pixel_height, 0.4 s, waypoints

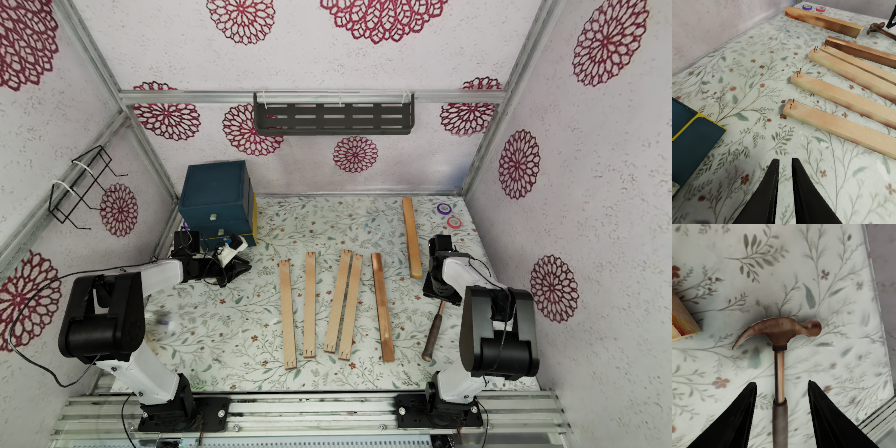R 322 819 401, 31 94 13, 86 -23 -45, 54. L -274 789 485, 67 60 43, 55 -1 -84, 12. Camera 872, 0 77 64, 100 0 0

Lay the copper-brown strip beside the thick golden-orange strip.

R429290104505476509501 L246266084500500500499
